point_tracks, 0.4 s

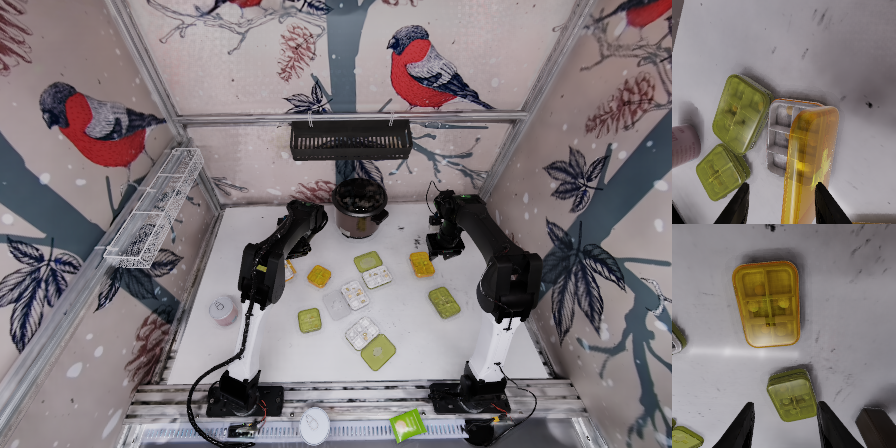R 337 109 903, 2 66 75, 100 -6 3, 42. L -176 117 955, -51 57 64, 74 -9 67, 42. Camera 887, -1 -65 -76
0: (448.7, 234.1, 0.813)
1: (428.9, 257.8, 0.903)
2: (447.3, 256.6, 0.904)
10: (300.2, 239.2, 0.878)
11: (292.8, 256.0, 0.975)
12: (277.6, 259.1, 0.934)

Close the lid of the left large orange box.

0: (448.7, 234.2, 0.814)
1: (428.9, 257.8, 0.903)
2: (447.3, 256.6, 0.905)
10: (288.5, 244.6, 0.886)
11: (281.3, 263.2, 0.977)
12: (265.9, 266.2, 0.933)
